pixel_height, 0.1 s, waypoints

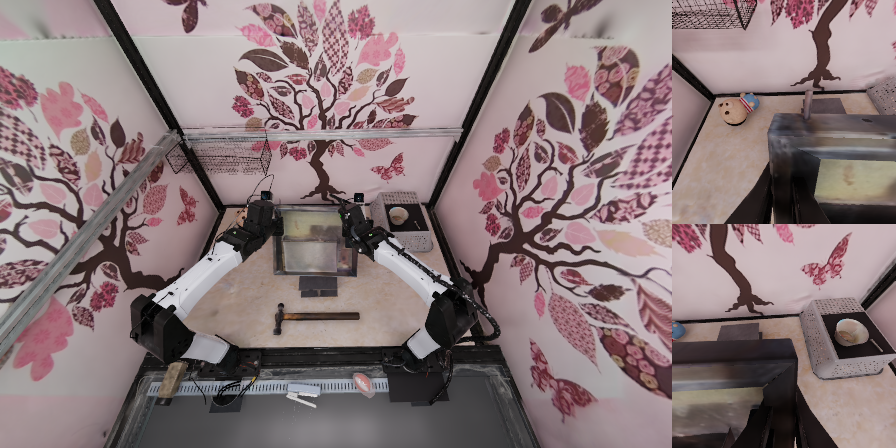R 68 627 543, 5 53 84, 100 -1 -6, 18. L -231 617 546, 1 54 84, 100 3 -3, 18. Camera 899, -1 76 65, 100 1 0

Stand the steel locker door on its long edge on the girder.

R358214326523497501482 L270212337530499500482
